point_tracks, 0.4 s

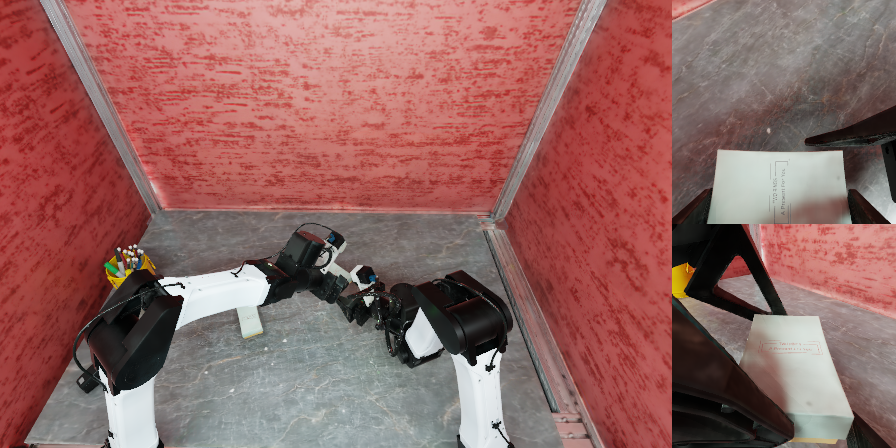R 22 163 876, -75 -35 56, 65 -54 53, 65. L -10 129 862, 48 10 87, 75 47 -46, 79. Camera 815, 0 -71 -71
0: (384.1, 311.7, 0.809)
1: (333.9, 299.5, 0.854)
2: (355.3, 278.0, 0.899)
10: (305.2, 277.8, 0.757)
11: (347.1, 286.9, 0.839)
12: (317.3, 265.5, 0.885)

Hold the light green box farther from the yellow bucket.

0: (384.1, 311.9, 0.809)
1: (335.3, 298.3, 0.857)
2: (354.0, 279.4, 0.897)
10: (305.2, 277.8, 0.757)
11: (346.7, 286.5, 0.840)
12: (317.8, 265.7, 0.884)
